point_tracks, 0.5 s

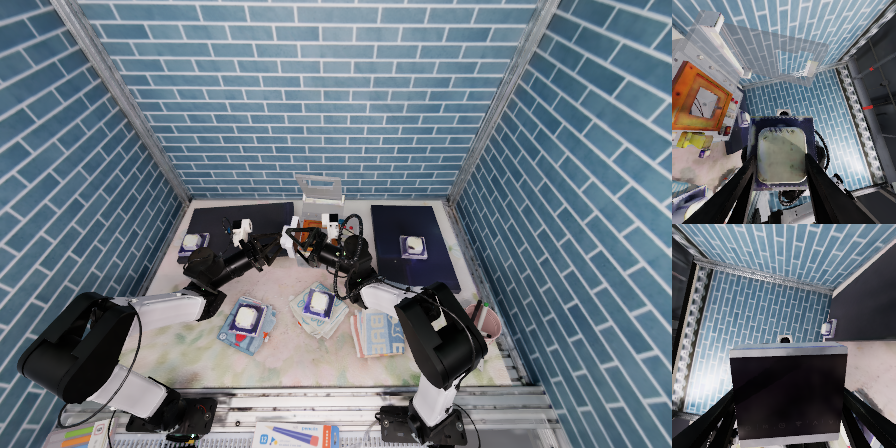R -114 42 689, -91 -37 19, 1 45 89, 93. L -153 44 690, 83 -49 26, 1 -46 -89, 51. Camera 800, 1 -64 -77
0: (334.3, 257.0, 0.666)
1: (290.2, 230.6, 0.638)
2: (296.9, 247.1, 0.739)
10: (237.8, 264.1, 0.658)
11: (276.6, 234.8, 0.658)
12: (281.7, 245.5, 0.721)

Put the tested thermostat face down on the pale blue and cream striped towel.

0: (344.1, 257.5, 0.668)
1: (300.5, 231.2, 0.641)
2: (305.7, 248.0, 0.742)
10: (230.9, 264.6, 0.657)
11: (272.1, 239.4, 0.675)
12: (274.3, 243.8, 0.702)
